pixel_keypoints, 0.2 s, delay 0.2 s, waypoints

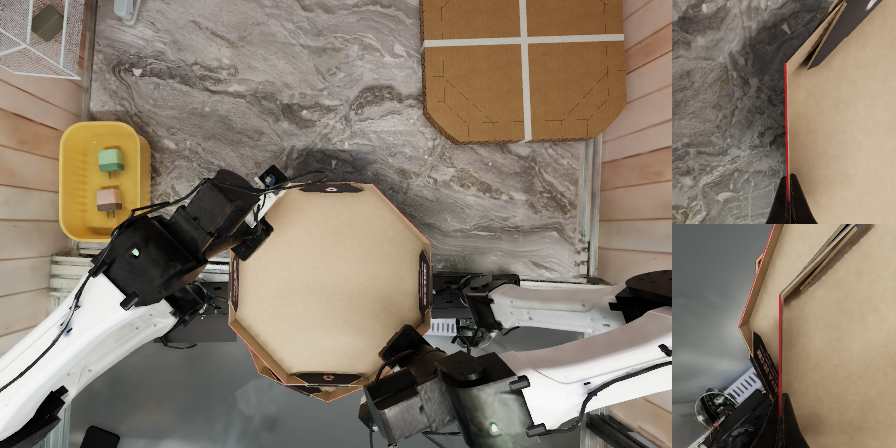R 112 225 582, -15 19 97, -70 -71 3, 1. L -135 -17 597, 27 -22 94, 70 72 -3, 1. Camera 739, 0 -2 -100

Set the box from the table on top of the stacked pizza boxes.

R585754536561727529555718528 L388556517428525514422517514
